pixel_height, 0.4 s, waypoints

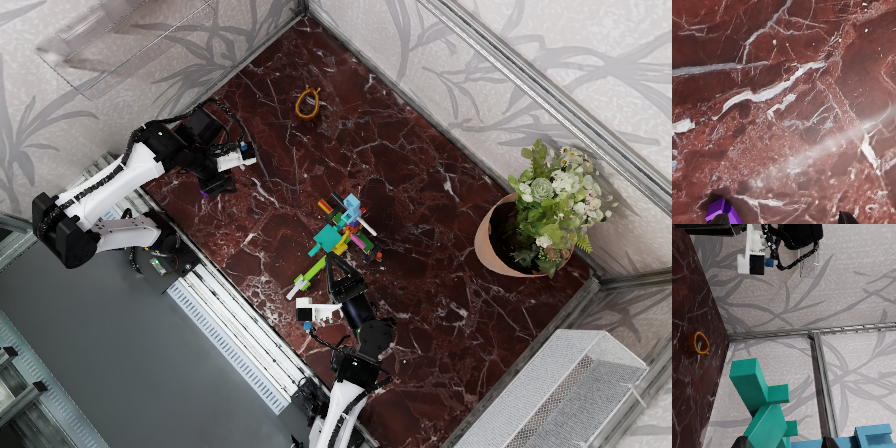R -10 888 120, -46 1 89, 9 -99 6, 32. L -261 1033 335, 34 94 -5, 32 -16 -93, 49. Camera 1166, 0 98 21, 100 0 0

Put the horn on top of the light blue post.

R331260278 L204183079498461533501
